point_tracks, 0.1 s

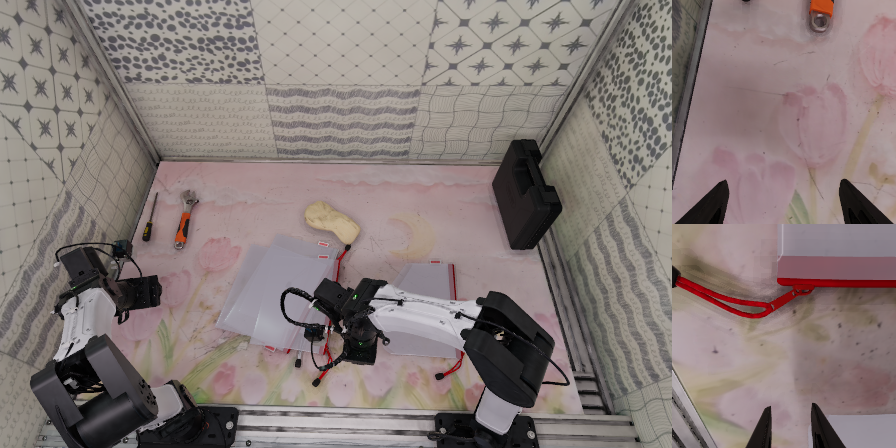R 51 278 891, 0 59 81, 15 -80 58, 24. L -445 156 935, -5 9 99, 99 -13 6, 74. Camera 946, -1 -56 -83
0: (362.4, 330.1, 0.794)
1: (358.3, 360.8, 0.878)
2: (360.6, 341.2, 0.904)
10: (116.7, 296.6, 0.815)
11: (163.0, 289.2, 0.937)
12: (121.4, 295.0, 0.932)

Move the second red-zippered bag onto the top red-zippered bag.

0: (359.2, 327.5, 0.792)
1: (353.8, 356.8, 0.879)
2: (356.5, 337.0, 0.904)
10: (116.6, 296.5, 0.815)
11: (163.0, 289.1, 0.937)
12: (121.6, 295.0, 0.932)
